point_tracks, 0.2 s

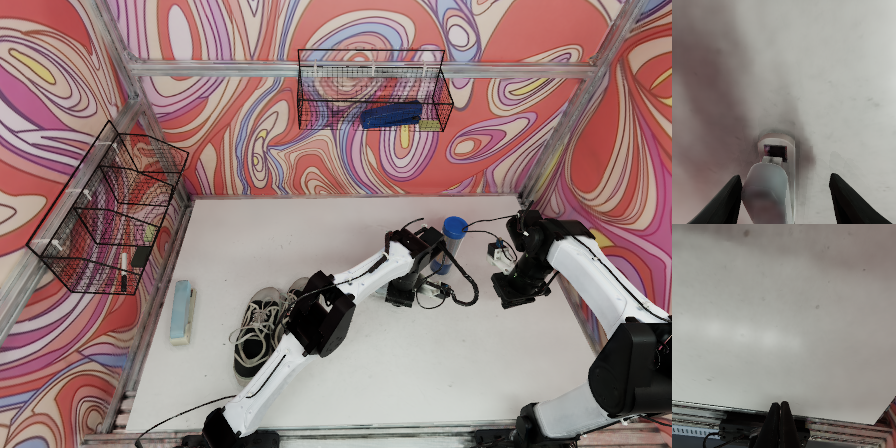R 385 180 820, -1 66 75, 98 -13 13, 0. L 166 181 961, 2 52 86, -24 83 -50, 62. Camera 884, 0 -65 -76
0: (528.1, 274.4, 0.730)
1: (502.4, 304.5, 0.819)
2: (510.6, 303.1, 0.822)
10: (405.2, 274.3, 0.859)
11: (396.3, 307.0, 0.941)
12: (401.1, 278.4, 0.982)

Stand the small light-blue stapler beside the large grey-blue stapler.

0: (528.2, 274.5, 0.730)
1: (502.5, 304.6, 0.819)
2: (510.6, 303.1, 0.821)
10: (403.2, 273.8, 0.871)
11: (394.6, 305.4, 0.955)
12: (398.9, 277.0, 0.994)
